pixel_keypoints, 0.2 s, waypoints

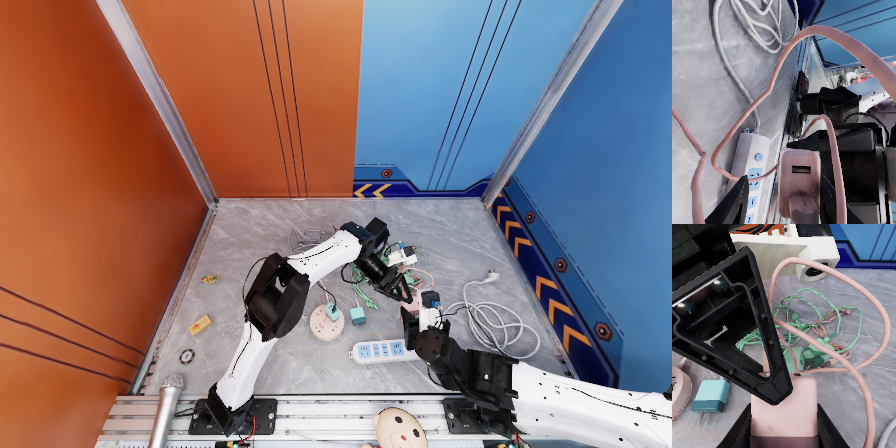R 195 222 676, -19 -40 90, 98 -11 15, 39. L 179 195 695, 71 71 1, 19 -18 -97, 50. Camera 793, 0 -65 -76

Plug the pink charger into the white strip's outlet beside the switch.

R599684498571629502578626494 L538565482577616480563609494
